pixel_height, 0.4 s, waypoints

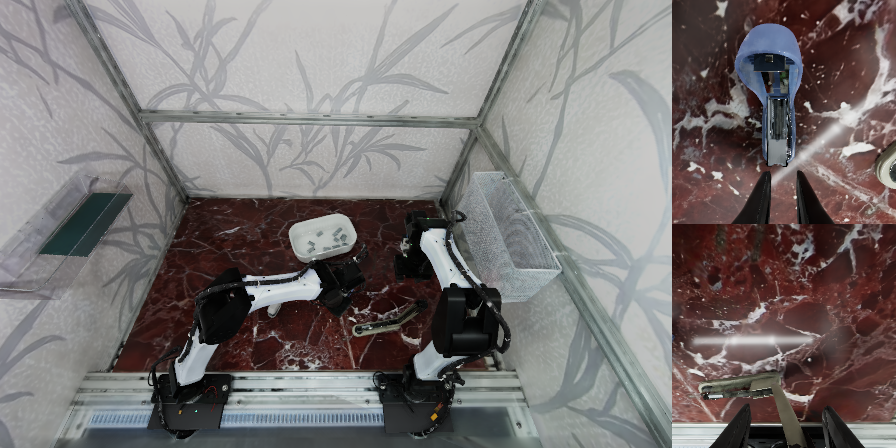R 239 765 405, 0 100 -3, 100 0 0, 50. L 23 861 365, 13 97 20, 73 4 -68, 19. Camera 901, 2 78 63, 100 -3 0

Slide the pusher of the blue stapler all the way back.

R407279136501500500501 L340301047502500494499
